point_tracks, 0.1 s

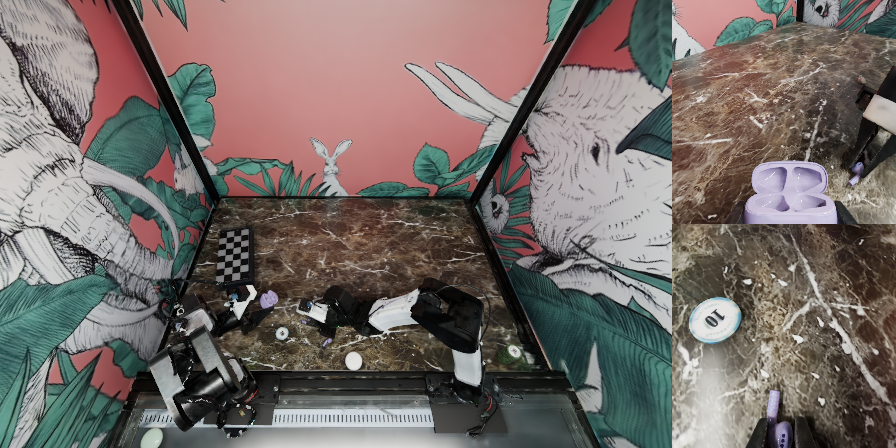R -81 312 874, -75 31 58, 18 -75 63, 14. L -214 238 819, 76 -26 60, 61 61 -51, 49. Camera 887, 0 -63 -77
0: (339.0, 316.9, 0.804)
1: (309.4, 326.3, 0.863)
2: (311.9, 316.0, 0.884)
10: (224.8, 321.9, 0.747)
11: (270.4, 311.9, 0.801)
12: (259.5, 294.5, 0.836)

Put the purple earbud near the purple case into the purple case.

0: (339.5, 315.2, 0.795)
1: (310.1, 324.7, 0.856)
2: (312.3, 315.5, 0.875)
10: (225.6, 321.8, 0.747)
11: (270.4, 310.9, 0.803)
12: (261.4, 296.1, 0.833)
